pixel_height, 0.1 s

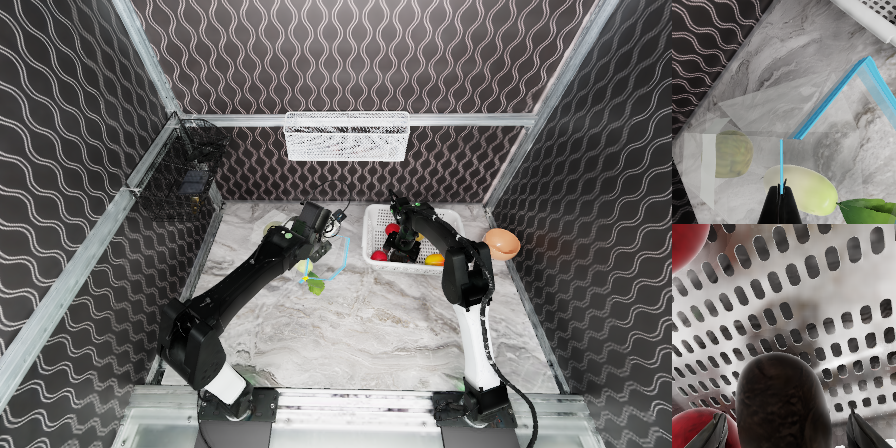R 209 845 544, -7 100 3, 88 7 -46, 72. L -68 656 489, 8 74 66, 66 46 -60, 1. Camera 884, -1 77 64, 100 1 0

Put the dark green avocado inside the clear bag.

R397258032499500500495 L316239229500500500499
